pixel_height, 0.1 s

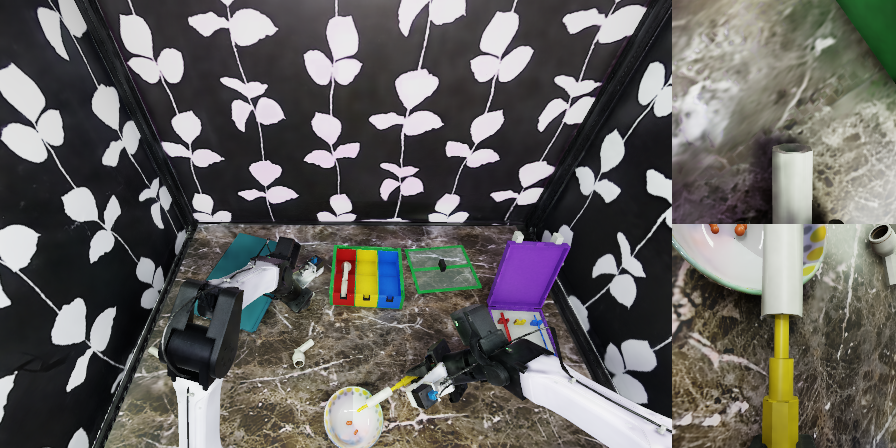R 156 738 265, -68 73 11, -41 -49 77, 14. L -107 819 499, 22 94 25, 75 0 -66, 35. Camera 836, -1 72 70, 100 1 0

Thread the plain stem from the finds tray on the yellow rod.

R414376099500500500486 L301300022500500500465
